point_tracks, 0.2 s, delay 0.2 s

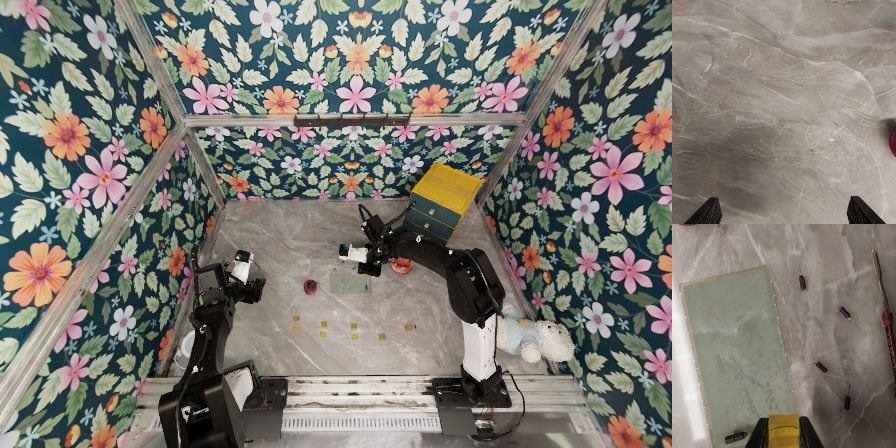R 87 157 954, -38 50 78, 19 -78 60, 17. L -262 175 865, 20 -16 97, 97 18 -17, 69. Camera 906, -1 -63 -78
0: (378.1, 254.9, 0.860)
1: (360.2, 273.9, 0.943)
2: (361.7, 264.7, 0.964)
10: (231.3, 294.8, 0.749)
11: (266.0, 282.4, 0.858)
12: (240.0, 276.3, 0.873)

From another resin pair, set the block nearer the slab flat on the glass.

0: (376.9, 257.0, 0.883)
1: (359.8, 276.1, 0.962)
2: (359.7, 271.1, 0.975)
10: (231.3, 294.8, 0.749)
11: (266.0, 282.5, 0.858)
12: (239.9, 276.3, 0.873)
